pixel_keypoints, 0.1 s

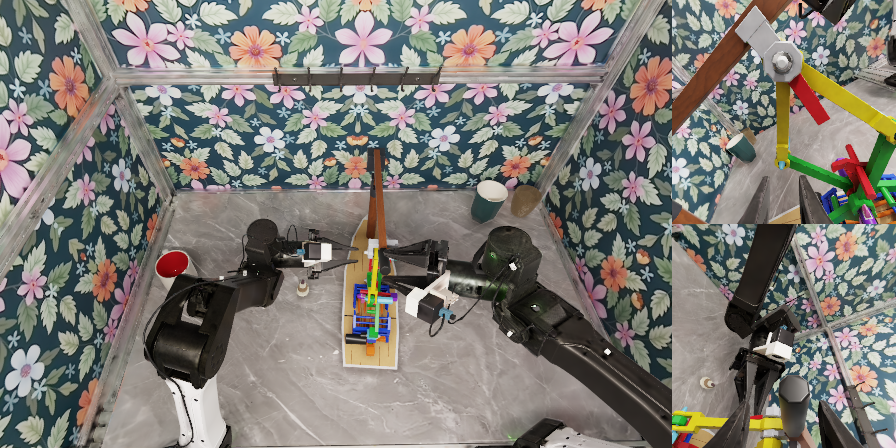R 94 74 664, -96 -12 27, 0 -91 -41, 49. L 32 65 813, 100 1 -4, -2 99 -13, 22. Camera 900, 0 -63 -78

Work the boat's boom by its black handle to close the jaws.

R625578501551586502554530497 L458545500515564499516530500
